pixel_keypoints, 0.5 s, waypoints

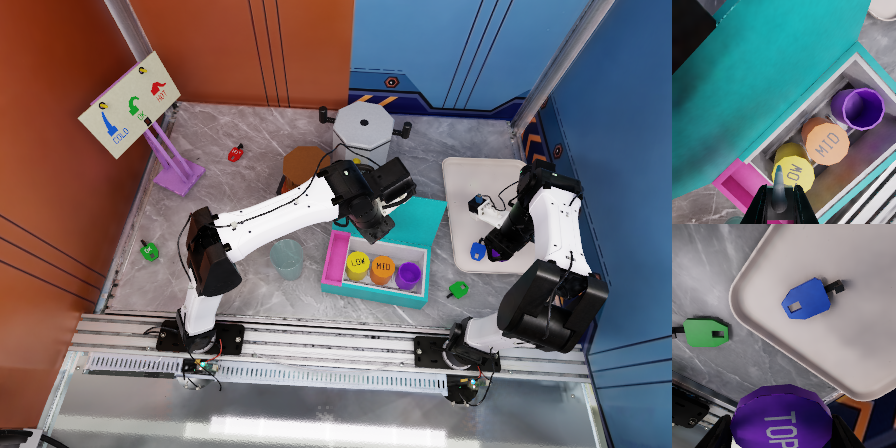R 391 59 855, 5 51 86, 78 -56 28, 58. L 86 5 812, 26 25 93, 58 73 -36, 17. Camera 913, 2 -46 -89

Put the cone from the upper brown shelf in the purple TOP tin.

R684498499654550500674524498 L569533547573565539567548537
